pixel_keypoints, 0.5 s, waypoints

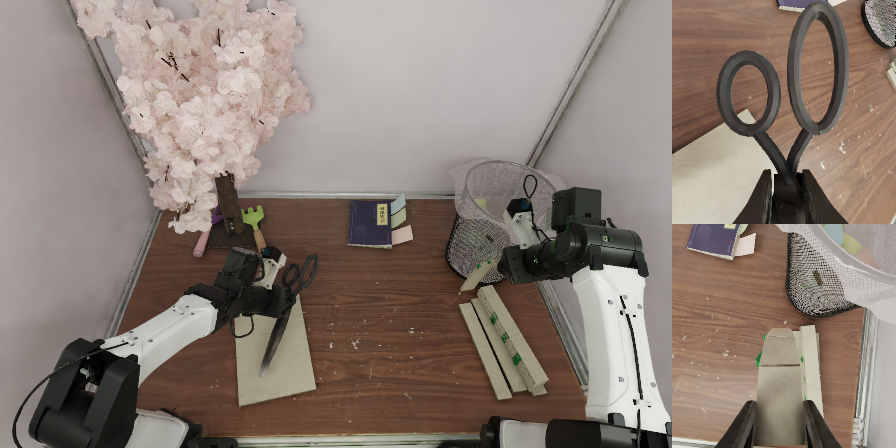R 342 83 741, -8 21 98, 99 -13 11, 32. L -113 177 882, 53 18 83, 84 1 -54, 22. Camera 888, 2 -66 -75

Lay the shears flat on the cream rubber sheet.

R745542520695556517704554514 L412630489441642508433639490
